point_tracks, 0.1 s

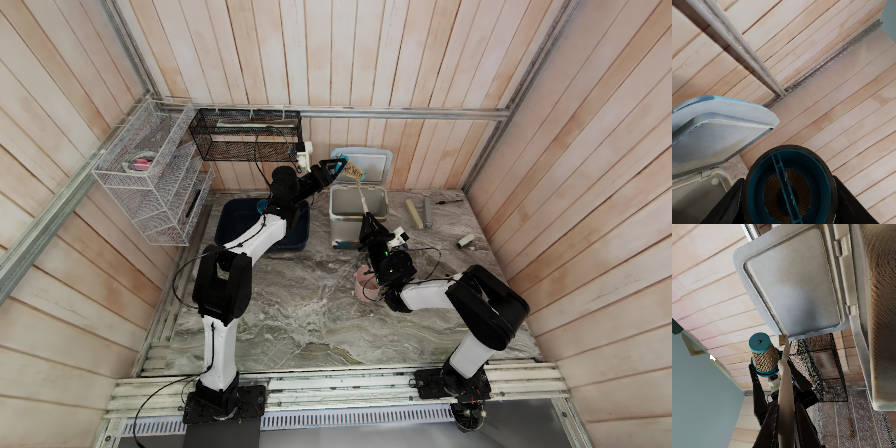R 93 -20 793, -23 -90 37, -44 44 79, 9. L 11 -171 793, 80 -55 23, 23 -7 -97, 56. Camera 865, 3 -62 -79
0: (379.9, 256.0, 0.748)
1: (370.5, 214.8, 0.782)
2: (365.3, 219.4, 0.804)
10: (305.6, 186.7, 0.766)
11: (343.0, 161.3, 0.756)
12: (336.7, 168.7, 0.830)

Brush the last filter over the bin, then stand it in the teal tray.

0: (385.1, 269.4, 0.748)
1: (370.1, 230.3, 0.791)
2: (368.0, 233.6, 0.808)
10: (307.4, 188.1, 0.760)
11: (342.6, 165.0, 0.777)
12: (338.0, 167.1, 0.810)
